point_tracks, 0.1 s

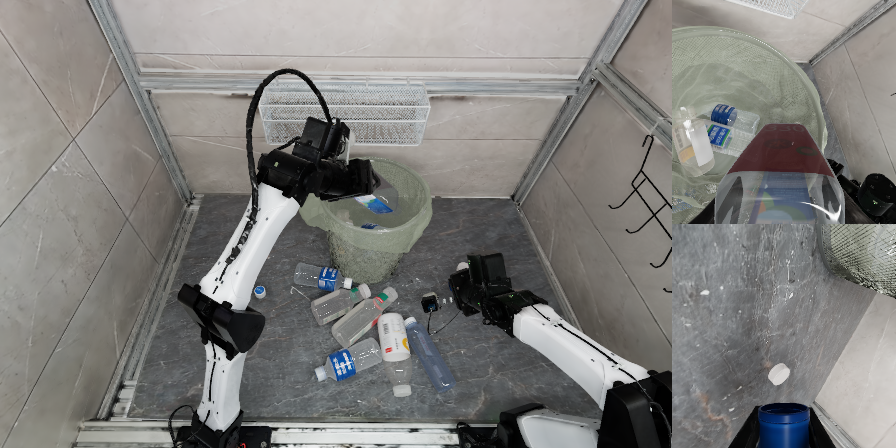R 307 155 873, -4 -1 100, -33 -95 -3, 30. L 60 -84 738, 61 2 79, 79 -11 -60, 55. Camera 874, 1 -65 -76
0: (478.3, 295.0, 0.753)
1: (459.8, 293.9, 0.874)
2: (453.6, 275.6, 0.873)
10: (329.1, 178.2, 0.643)
11: (378.9, 181.8, 0.716)
12: (349.7, 188.1, 0.761)

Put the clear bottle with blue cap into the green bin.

0: (477.7, 291.8, 0.770)
1: (463.8, 289.4, 0.889)
2: (460.5, 282.2, 0.890)
10: (340.2, 178.3, 0.663)
11: (376.7, 182.1, 0.753)
12: (362.7, 182.1, 0.772)
